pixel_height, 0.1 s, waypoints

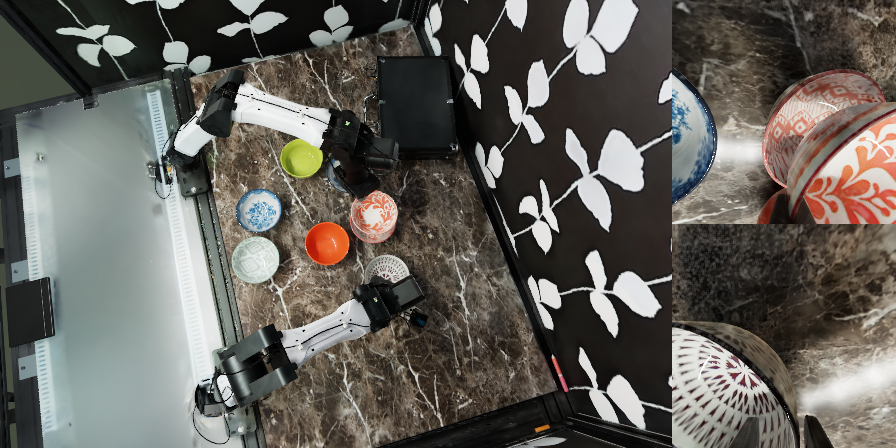R 104 1072 140, 13 94 30, -39 33 -86, 24. L 61 1020 373, 18 95 -24, 56 -30 -77, 4. Camera 1132, 0 96 28, 100 0 0

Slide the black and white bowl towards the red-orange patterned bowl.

R368293094499501500510 L361203070499501500496
